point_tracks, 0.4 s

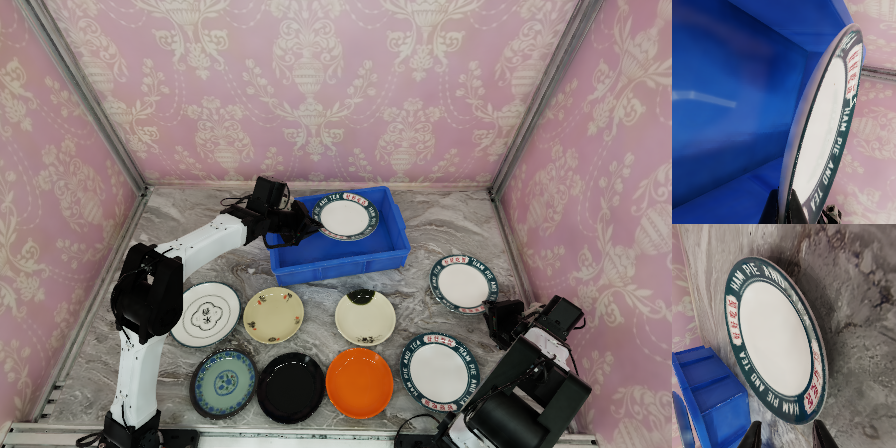R 360 203 880, -18 -17 97, 15 97 20, 31. L -46 6 967, 73 9 68, 50 -75 -43, 6. Camera 886, -1 -62 -78
0: (521.1, 332.6, 0.763)
1: (487.0, 299.8, 0.875)
2: (488.4, 319.4, 0.885)
10: (280.2, 221.9, 0.886)
11: (320.7, 222.6, 0.962)
12: (316.0, 230.0, 0.973)

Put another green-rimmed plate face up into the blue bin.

0: (521.2, 332.5, 0.763)
1: (487.1, 299.9, 0.875)
2: (488.5, 319.2, 0.885)
10: (285.7, 217.0, 0.874)
11: (327.3, 218.3, 0.946)
12: (323.6, 223.9, 0.956)
